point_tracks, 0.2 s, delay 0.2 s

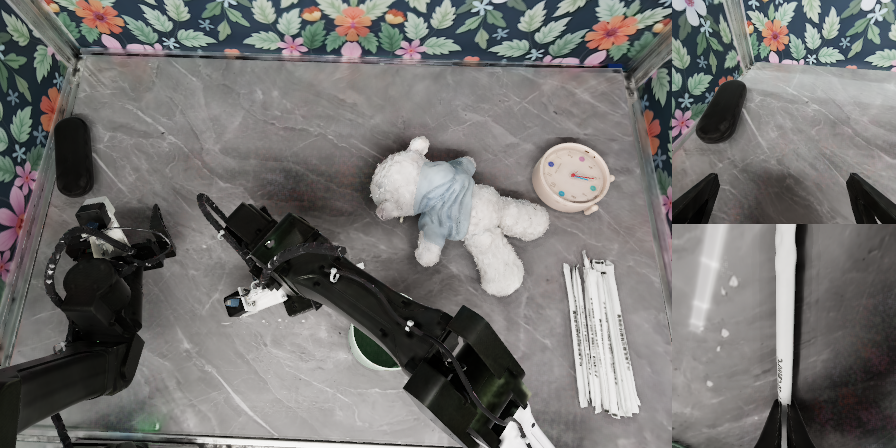R -59 111 751, 0 34 94, -38 -87 31, 6. L -341 -10 712, -22 -79 57, 97 -19 12, 96. Camera 762, -1 -31 -95
0: (295.3, 272.6, 0.638)
1: (304.1, 296.0, 0.747)
2: (298.8, 282.2, 0.755)
10: (121.8, 281.8, 0.644)
11: (162.1, 211.0, 0.719)
12: (88.6, 224.4, 0.706)

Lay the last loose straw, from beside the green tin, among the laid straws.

0: (294.6, 271.3, 0.634)
1: (302.6, 294.0, 0.744)
2: (297.6, 281.0, 0.751)
10: (121.7, 281.7, 0.644)
11: (162.0, 210.9, 0.719)
12: (88.5, 224.3, 0.705)
